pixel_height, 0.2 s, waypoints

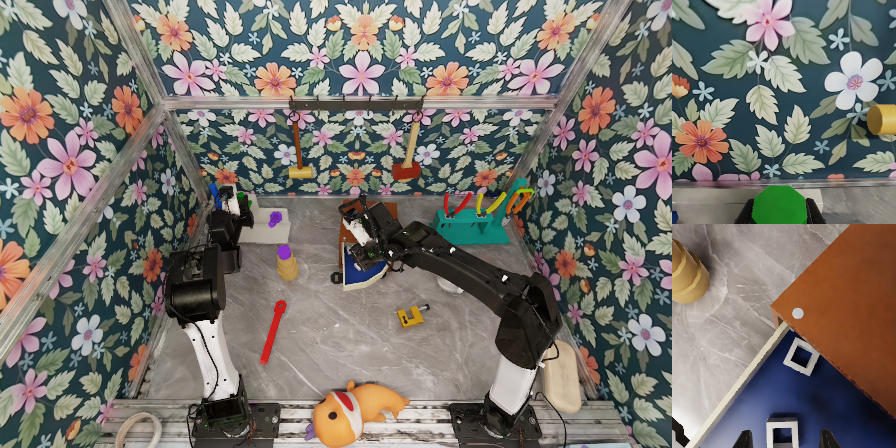R 60 716 488, -35 82 45, 79 0 62, 33. L -302 714 696, 5 2 100, 100 0 -5, 24. Camera 889, 0 77 64, 100 1 0

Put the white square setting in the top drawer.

R359253173500500500500 L242199176500500500521
